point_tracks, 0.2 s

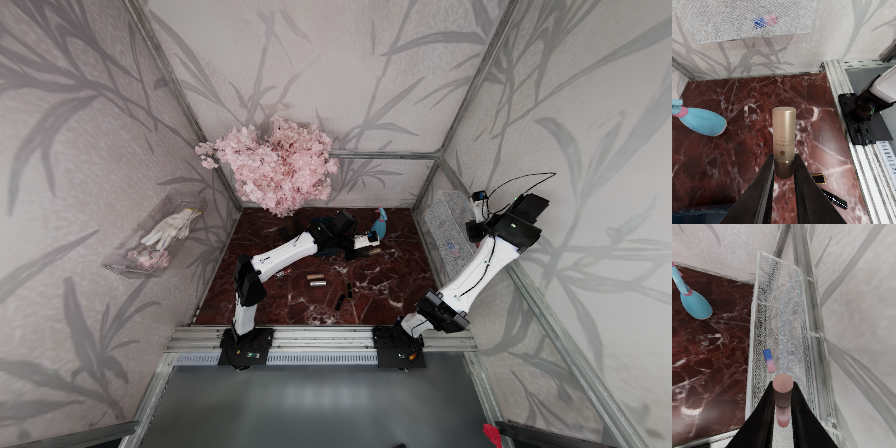R 475 10 634, 30 -7 95, 92 -22 -31, 17. L 122 116 747, 77 40 49, -4 80 -60, 19. Camera 899, 2 -64 -77
0: (494.3, 230.7, 0.520)
1: (470.3, 228.3, 0.640)
2: (483.1, 225.9, 0.629)
10: (344.0, 242.5, 0.688)
11: (367.0, 257.6, 0.736)
12: (366.4, 248.9, 0.759)

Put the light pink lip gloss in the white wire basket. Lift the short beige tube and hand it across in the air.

0: (497.8, 232.8, 0.529)
1: (473.2, 231.0, 0.649)
2: (482.9, 229.3, 0.641)
10: (344.0, 242.5, 0.688)
11: (366.9, 256.0, 0.740)
12: (366.5, 250.3, 0.755)
